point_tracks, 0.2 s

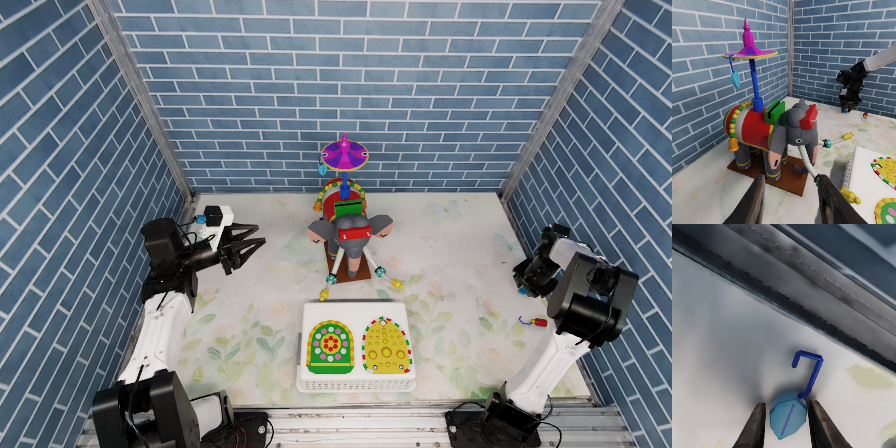R 561 193 980, 13 57 81, 52 66 -54, 30. L -176 26 731, 86 -34 38, 50 67 -55, 39. Camera 882, 1 -64 -77
0: (540.8, 270.8, 0.883)
1: (518.7, 282.8, 0.994)
2: (532.8, 295.8, 0.966)
10: (200.7, 255.8, 0.686)
11: (261.1, 245.0, 0.715)
12: (251.3, 226.6, 0.747)

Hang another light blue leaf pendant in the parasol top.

0: (540.3, 270.9, 0.883)
1: (520.2, 284.1, 0.991)
2: (530.9, 293.9, 0.970)
10: (200.7, 255.8, 0.686)
11: (261.1, 245.1, 0.714)
12: (251.3, 226.6, 0.747)
